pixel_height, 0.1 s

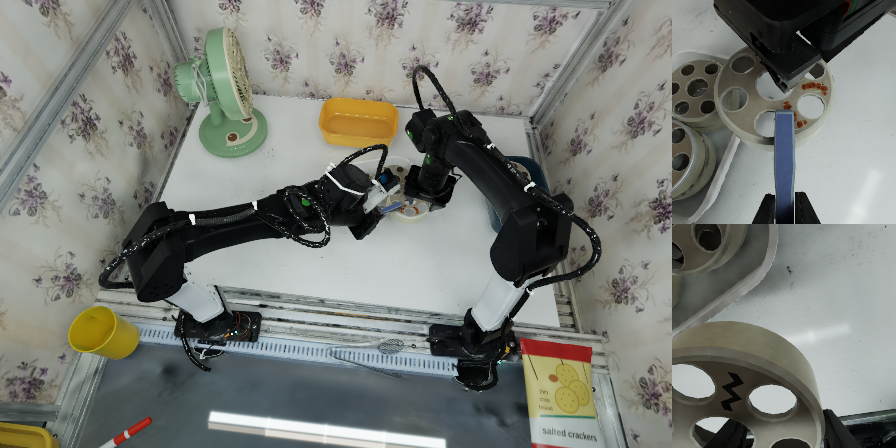R 207 736 467, 0 100 -1, 93 0 -36, 42. L 97 712 425, 66 66 36, 48 0 -88, 10. Camera 894, 0 87 49, 100 0 0

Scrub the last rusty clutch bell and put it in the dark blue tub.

R422205152500509499458 L379218162497501504490
